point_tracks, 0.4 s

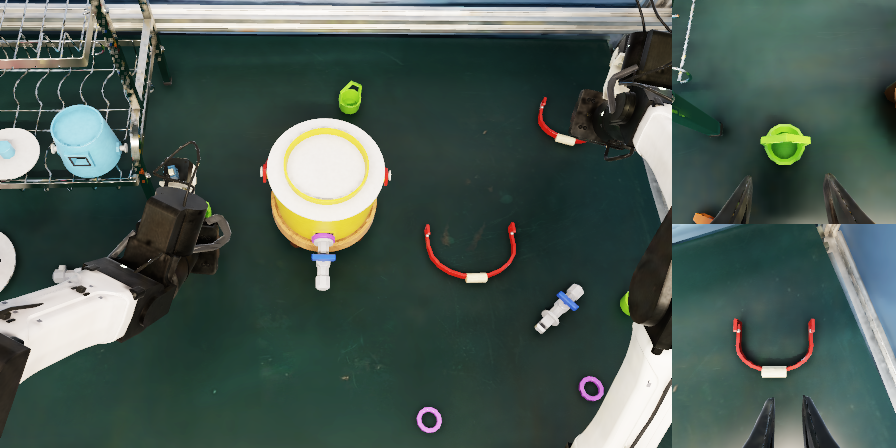R 388 -151 955, 10 -12 99, 96 26 -7, 21. L -202 3 894, 2 -33 94, 100 8 1, 51. Camera 866, 5 -43 -90
0: (622.0, 119.6, 0.836)
1: (581.0, 119.9, 0.956)
2: (608.1, 126.6, 0.954)
10: (169.6, 258.3, 0.781)
11: (217.7, 227.9, 0.895)
12: (167.3, 223.9, 0.894)

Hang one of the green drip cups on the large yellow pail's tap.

0: (629.7, 125.0, 0.865)
1: (589.7, 124.2, 0.985)
2: (616.9, 131.5, 0.982)
10: (169.6, 258.3, 0.781)
11: (218.1, 228.0, 0.895)
12: (166.9, 223.9, 0.894)
